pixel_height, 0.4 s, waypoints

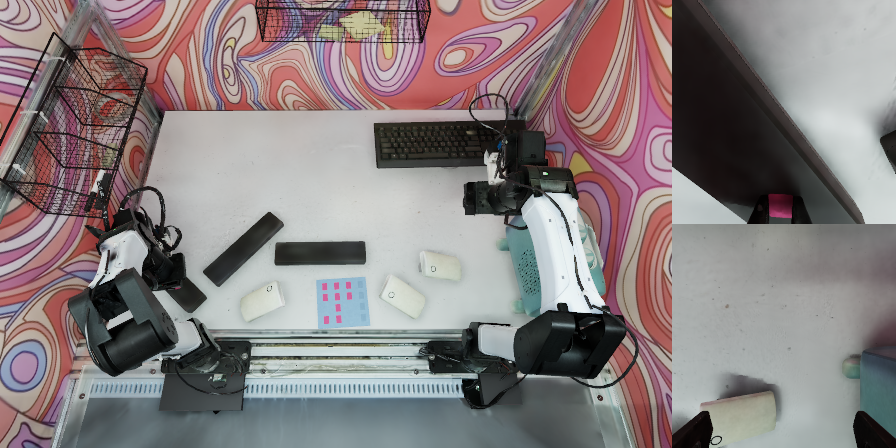R 319 736 435, 0 92 40, 100 0 0, 80. L -398 903 309, 2 100 -2, 97 -1 25, 12. Camera 945, -1 89 46, 100 1 0

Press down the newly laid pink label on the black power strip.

R485203209500500500499 L175282051500500500514
